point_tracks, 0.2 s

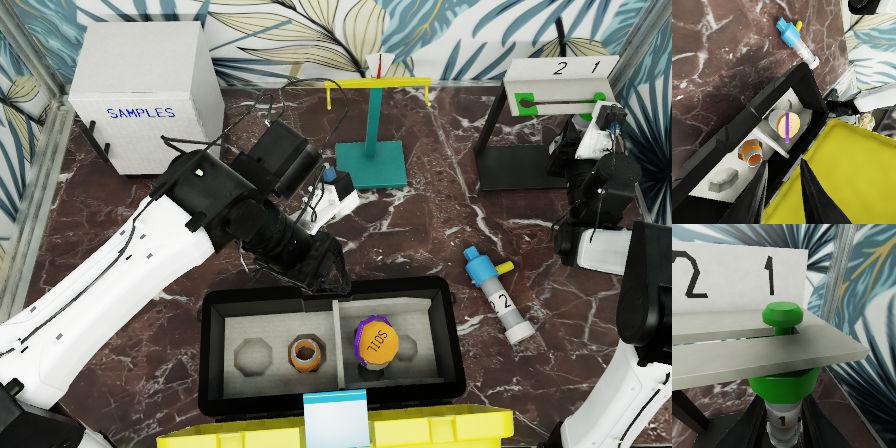R 410 -164 873, 15 -84 52, 99 14 -7, 32. L -4 73 657, 55 50 67, 69 18 -70, 33. Camera 843, 0 -45 -89
0: (586.1, 183.7, 0.811)
1: (563.5, 125.1, 0.875)
2: (594.8, 128.8, 0.872)
10: (272.9, 236.4, 0.577)
11: (347.4, 287.4, 0.639)
12: (318.9, 276.4, 0.676)

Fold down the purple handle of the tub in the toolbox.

0: (584.0, 185.2, 0.814)
1: (565.7, 128.5, 0.880)
2: (587.1, 131.1, 0.878)
10: (272.9, 236.4, 0.577)
11: (347.7, 287.5, 0.638)
12: (318.6, 276.3, 0.676)
